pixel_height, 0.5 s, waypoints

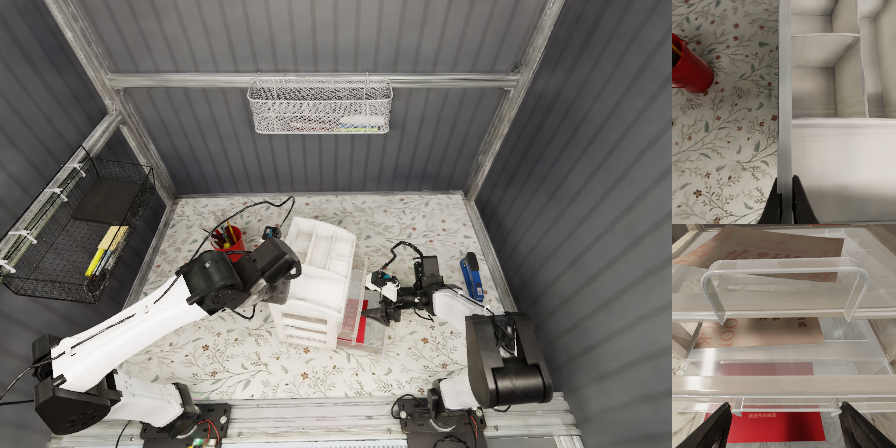R 77 790 378, -88 44 16, 19 2 98, 74. L -143 626 348, 8 83 56, 98 2 -18, 9. Camera 886, -1 77 63, 100 1 0

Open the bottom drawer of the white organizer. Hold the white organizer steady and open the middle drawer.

R393307097504494499481 L276281259500500498494
